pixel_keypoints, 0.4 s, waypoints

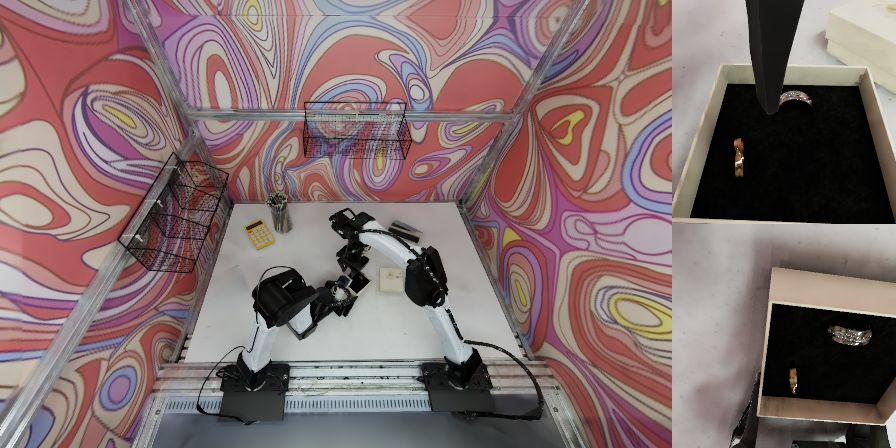R 47 177 921, -13 75 65, 78 48 -39, 37. L 43 253 945, 64 -24 73, 71 55 -44, 82. Camera 907, 0 -63 -78

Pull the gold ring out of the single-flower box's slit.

R519546519510573515518582521 L490622500520611503503587497
